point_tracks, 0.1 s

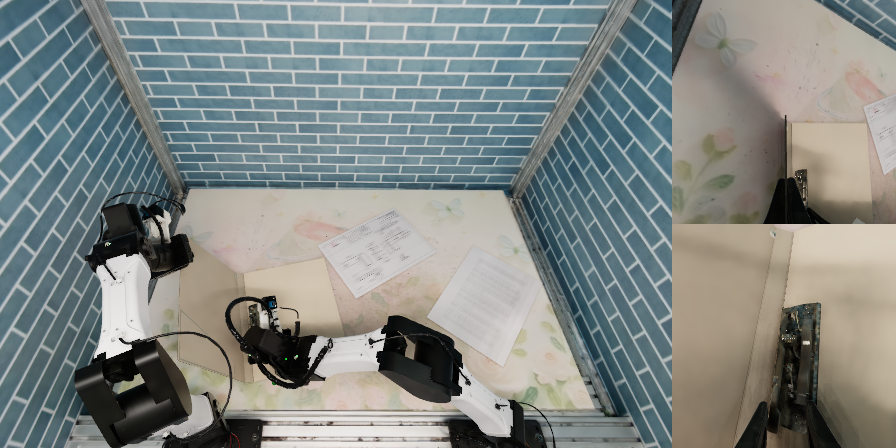R -196 275 901, -52 -7 85, 85 -3 52, 25. L -341 72 831, 16 4 99, 91 -39 -13, 3. Camera 896, 1 -63 -78
0: (276.2, 351.6, 0.799)
1: (249.1, 335.5, 0.889)
2: (266.5, 332.1, 0.913)
10: (154.3, 257.5, 0.712)
11: (192.8, 253.1, 0.829)
12: (184.5, 256.9, 0.832)

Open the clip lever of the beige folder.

0: (272.4, 354.6, 0.780)
1: (241.8, 335.2, 0.863)
2: (259.9, 330.9, 0.889)
10: (153.5, 256.2, 0.713)
11: (190.6, 251.5, 0.830)
12: (183.1, 254.7, 0.833)
